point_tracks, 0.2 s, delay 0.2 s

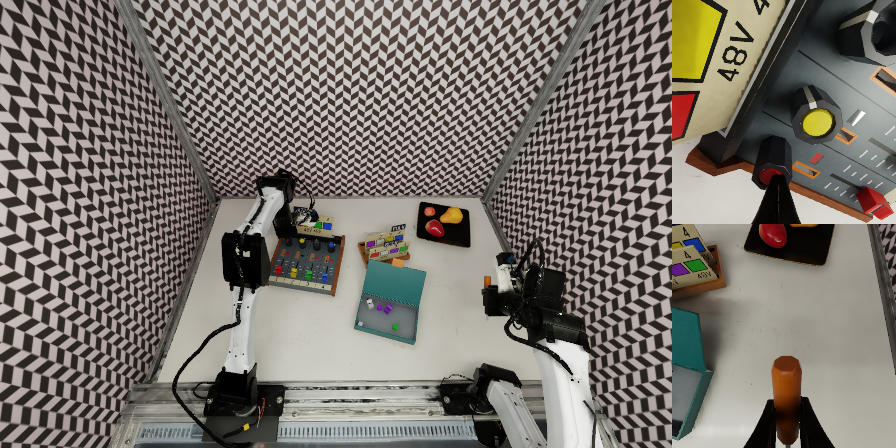R 401 180 753, 0 -2 100, 100 -1 0, 15. L -169 46 994, 0 61 79, 35 74 -57, 0. Camera 879, 0 -64 -77
0: (518.4, 306.8, 0.633)
1: (482.4, 292.7, 0.752)
2: (495.9, 292.6, 0.753)
10: (282.0, 215.5, 0.899)
11: (288.0, 239.6, 0.988)
12: (286.5, 235.2, 1.000)

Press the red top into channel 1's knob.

0: (518.4, 306.8, 0.632)
1: (485.4, 292.7, 0.752)
2: (493.0, 292.6, 0.753)
10: (280.9, 211.4, 0.887)
11: (287.1, 235.8, 0.978)
12: (285.6, 231.3, 0.989)
